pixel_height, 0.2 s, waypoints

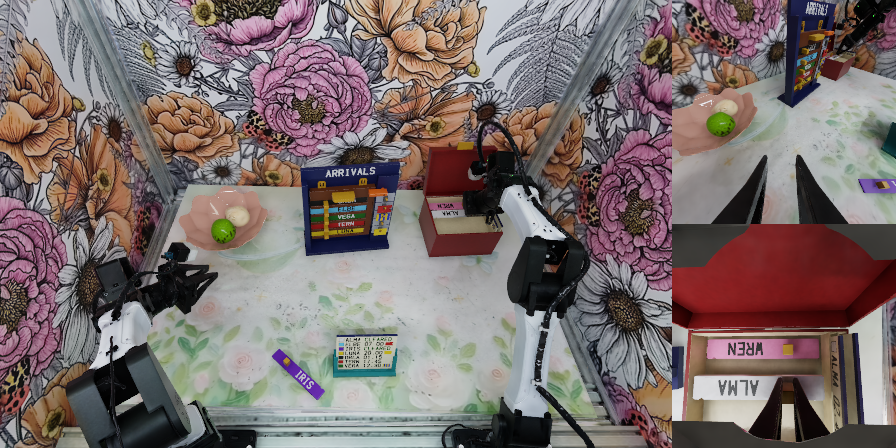R 401 770 722, -3 85 53, 100 0 7, 11. L -274 710 455, 62 35 71, 75 0 -66, 26. Camera 887, 1 76 65, 100 -2 0

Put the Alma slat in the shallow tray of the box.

R470212101503500500489 L208274177499500500501
